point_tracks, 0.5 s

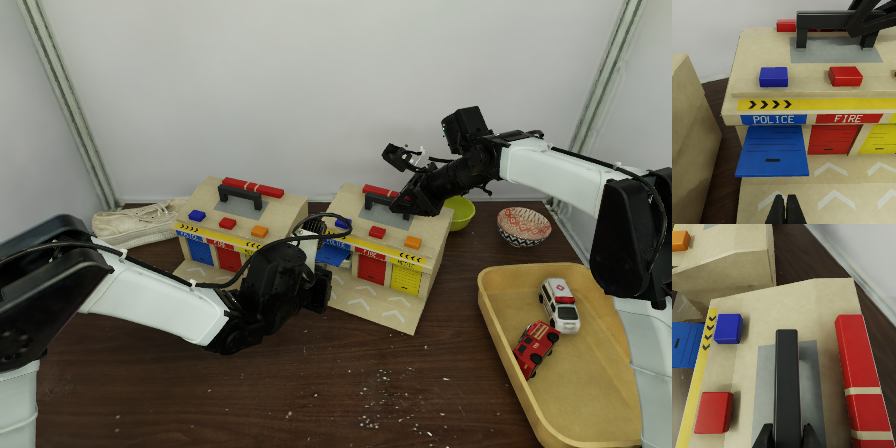R 120 -37 842, -69 33 64, 41 -55 72, 14. L -27 79 772, 40 -27 87, 90 27 -33, 0. Camera 669, 0 -78 -63
0: (450.9, 180.4, 0.764)
1: (395.0, 209.4, 0.829)
2: (400.3, 200.3, 0.854)
10: (287.4, 295.9, 0.667)
11: (326.2, 269.8, 0.769)
12: (316.2, 266.4, 0.775)

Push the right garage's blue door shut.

0: (450.8, 180.3, 0.764)
1: (396.0, 207.3, 0.834)
2: (399.2, 201.9, 0.849)
10: (304.6, 286.6, 0.721)
11: (338.6, 263.0, 0.823)
12: (329.2, 259.9, 0.830)
